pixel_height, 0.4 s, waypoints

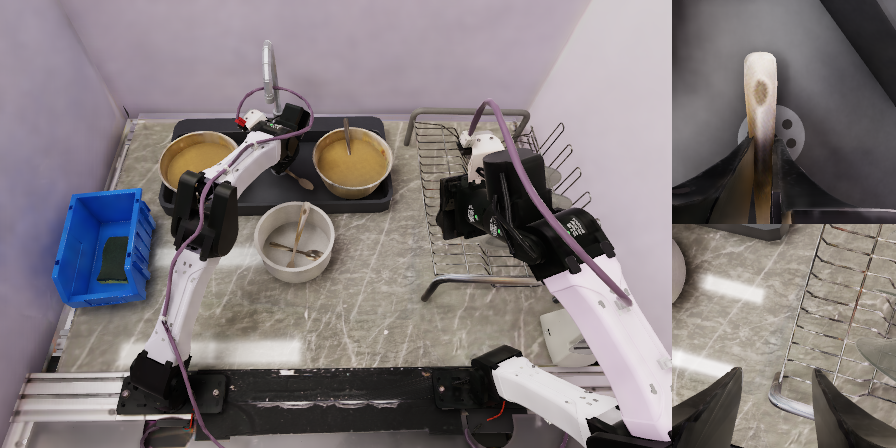R 219 586 378, -20 65 73, 96 1 26, 50. L -143 822 681, -41 73 54, 63 -20 75, 14. Camera 860, 2 86 52, 100 -2 0

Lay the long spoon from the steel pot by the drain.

R453210277501497500501 L273166030497498503486
